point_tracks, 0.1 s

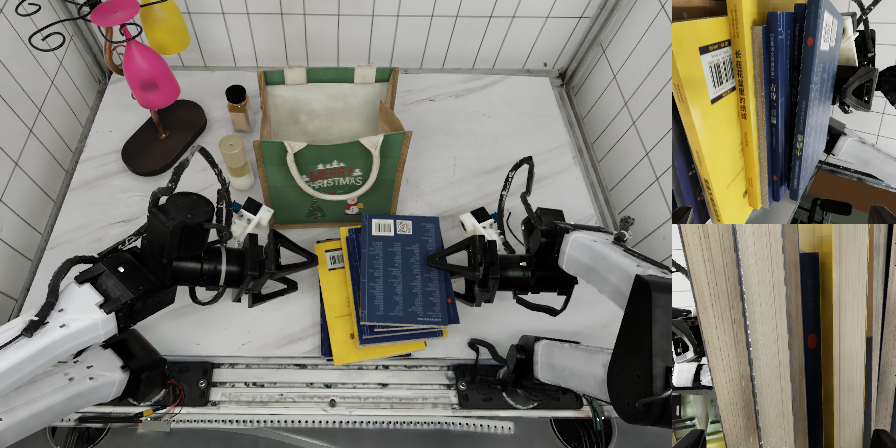R 159 77 684, -97 2 22, 20 52 83, 80. L -55 73 639, 91 12 40, 40 -50 -77, 84. Camera 752, 0 -49 -87
0: (516.6, 273.0, 0.658)
1: (435.8, 257.9, 0.643)
2: (436.1, 284.9, 0.726)
10: (216.4, 266.8, 0.591)
11: (311.5, 258.0, 0.599)
12: (287.7, 287.1, 0.679)

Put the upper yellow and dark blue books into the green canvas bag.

0: (516.7, 273.4, 0.659)
1: (435.4, 258.8, 0.646)
2: (437.0, 285.5, 0.729)
10: (216.4, 266.9, 0.591)
11: (311.5, 258.2, 0.598)
12: (287.7, 287.2, 0.679)
